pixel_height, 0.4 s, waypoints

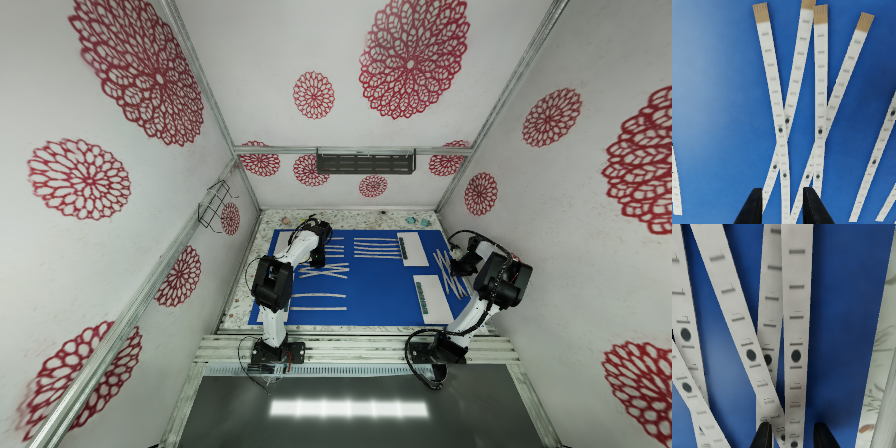R 584 862 414, 1 100 0, 100 -1 -7, 23. L -83 793 428, -1 100 0, -7 0 100, 23. Camera 881, 0 76 65, 100 0 0

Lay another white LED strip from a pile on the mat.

R455274019500500500501 L319266079499500499501
